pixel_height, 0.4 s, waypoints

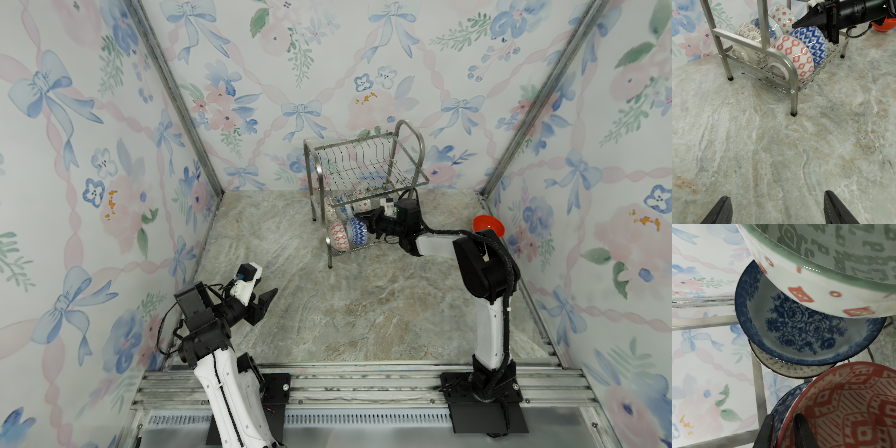R 81 735 620, -83 24 50, 21 97 -11, 12. L -180 670 327, 51 40 76, 83 0 -55, 55. Camera 877, 0 78 63, 100 -1 0

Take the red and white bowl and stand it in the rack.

R359218139497500497539 L266287208500500500501
